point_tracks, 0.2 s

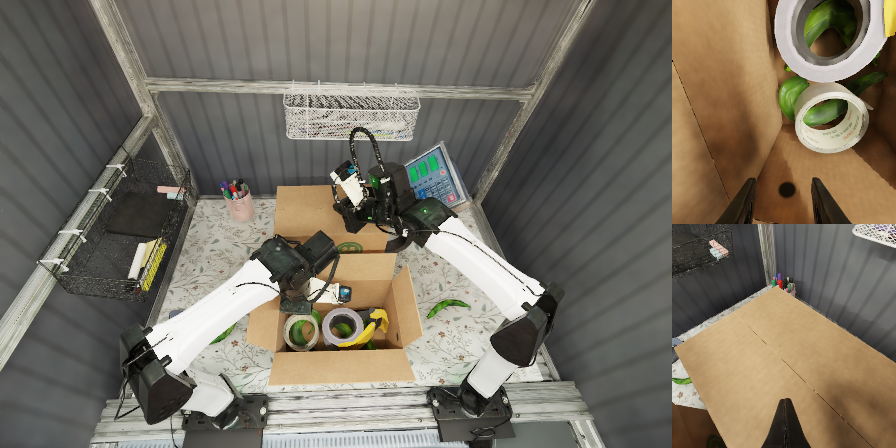R 4 -41 739, -68 -11 72, 64 -56 53, 0. L -83 180 727, -1 45 89, -8 89 -45, 41. Camera 897, 3 -63 -77
0: (375.6, 211.0, 0.652)
1: (335.0, 209.6, 0.734)
2: (340.2, 205.3, 0.744)
10: (296.1, 285.0, 0.619)
11: (300.0, 311.2, 0.713)
12: (303.3, 285.9, 0.740)

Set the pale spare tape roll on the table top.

0: (375.5, 211.2, 0.652)
1: (335.0, 209.7, 0.734)
2: (340.2, 205.4, 0.744)
10: (300.0, 287.8, 0.635)
11: (300.2, 313.3, 0.728)
12: (303.7, 288.0, 0.756)
